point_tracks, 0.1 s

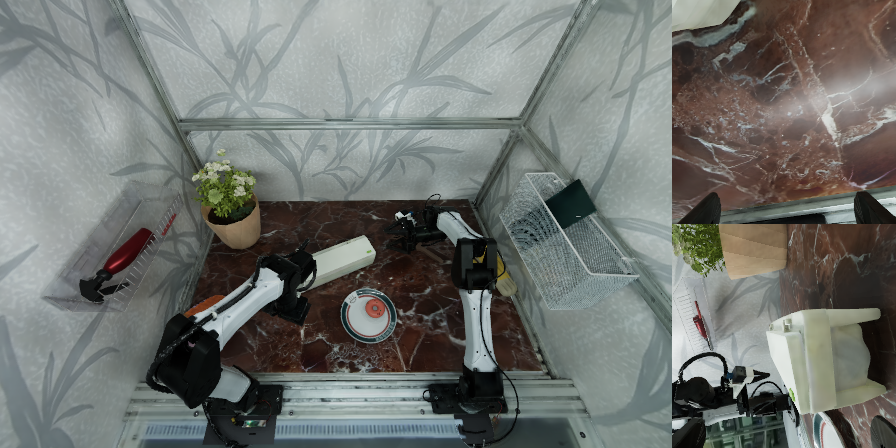R 187 53 981, -98 16 13, 20 63 75, 92. L -141 269 809, -8 65 75, 94 30 -15, 75. Camera 898, 0 -63 -77
0: (423.0, 233.8, 0.966)
1: (387.6, 229.4, 0.939)
2: (389.5, 247.9, 1.023)
10: (285.6, 297.2, 0.719)
11: (302.7, 321.4, 0.802)
12: (273.1, 310.2, 0.816)

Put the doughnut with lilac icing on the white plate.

0: (423.0, 233.8, 0.966)
1: (387.6, 229.3, 0.938)
2: (389.5, 248.0, 1.024)
10: (269.8, 300.0, 0.708)
11: (288.0, 322.8, 0.795)
12: (257.1, 313.4, 0.802)
